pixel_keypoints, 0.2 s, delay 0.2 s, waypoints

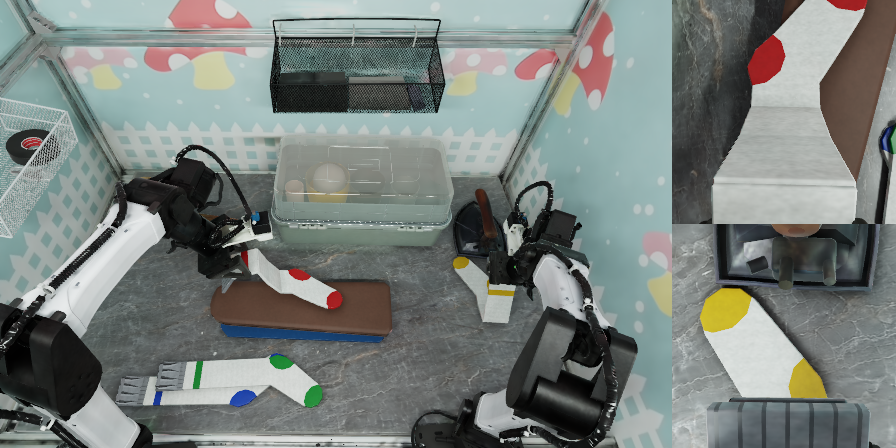R 367 101 884, 1 15 99, 100 6 -2, 57. L -182 73 784, 45 46 76, 20 78 -59, 55. Camera 871, 2 -61 -79

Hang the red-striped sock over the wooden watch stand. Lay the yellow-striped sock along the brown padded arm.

R696558406652556416669553423 L331483424390521459383503427
